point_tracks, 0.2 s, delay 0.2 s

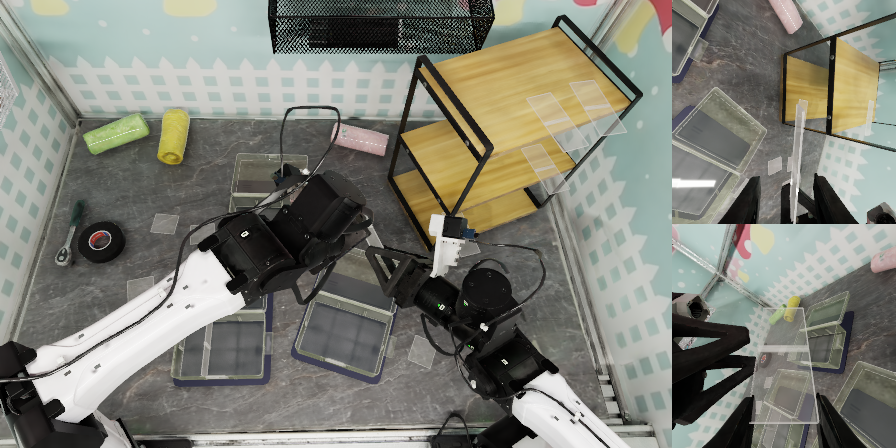R 70 48 693, -70 -53 48, 52 8 85, 43. L 19 4 679, 39 -15 91, 71 -58 -40, 39. Camera 863, 4 -47 -88
0: (443.9, 302.4, 0.635)
1: (371.9, 254.2, 0.666)
2: (389.7, 255.0, 0.719)
10: (314.8, 241.4, 0.570)
11: (362.9, 215.3, 0.667)
12: (335.0, 237.6, 0.691)

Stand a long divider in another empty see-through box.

0: (443.9, 302.4, 0.635)
1: (378.4, 254.5, 0.684)
2: (384.0, 254.8, 0.701)
10: (323.7, 239.8, 0.575)
11: (371.5, 214.7, 0.672)
12: (341.8, 235.4, 0.697)
